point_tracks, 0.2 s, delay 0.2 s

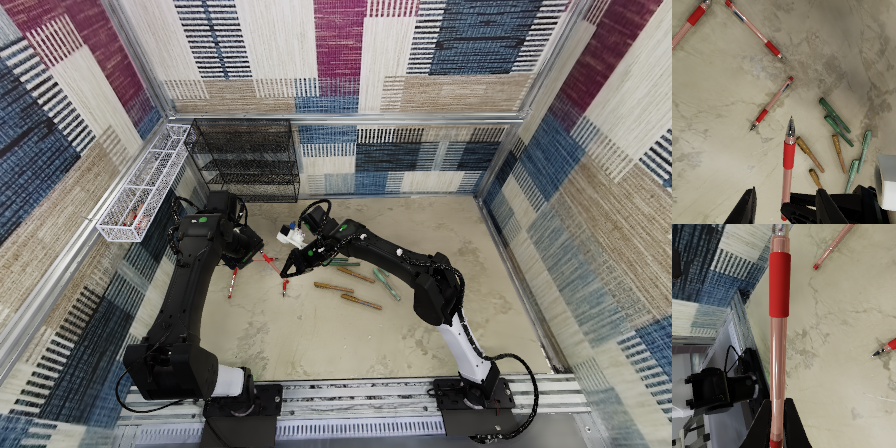R -144 141 805, -77 57 27, 36 5 93, 8. L -222 80 772, 17 30 94, 67 -73 11, 37. Camera 888, -1 -63 -78
0: (317.3, 250.7, 0.773)
1: (282.8, 274.3, 0.792)
2: (287.9, 273.2, 0.818)
10: (232.0, 243.2, 0.659)
11: (261.9, 245.7, 0.775)
12: (247.1, 261.4, 0.769)

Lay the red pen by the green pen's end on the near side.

0: (317.3, 250.7, 0.773)
1: (283.5, 274.1, 0.796)
2: (287.2, 273.3, 0.815)
10: (244.4, 245.5, 0.704)
11: (271.9, 247.6, 0.819)
12: (257.4, 262.0, 0.814)
